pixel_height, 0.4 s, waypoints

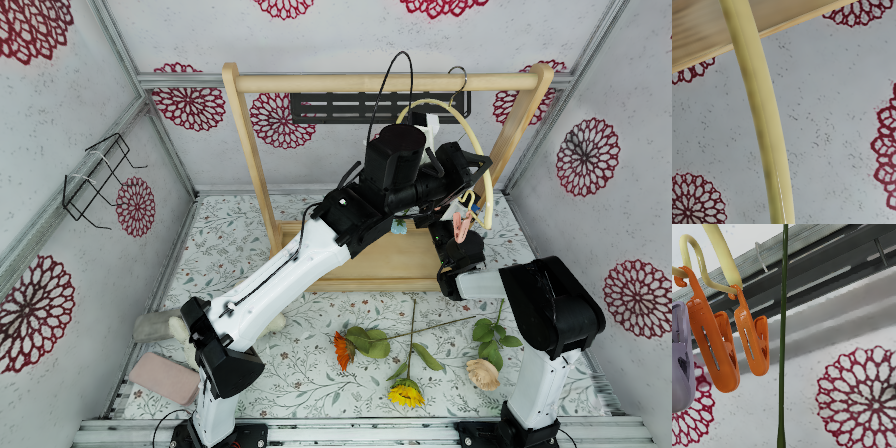R 228 538 559, -26 -36 90, 84 38 39, 1. L 233 314 386, 91 1 41, 16 -92 -35, 6. Camera 798, 0 77 64, 100 0 0

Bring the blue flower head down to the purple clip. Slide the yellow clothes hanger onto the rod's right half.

R426191260500499500499 L481168477497500501535
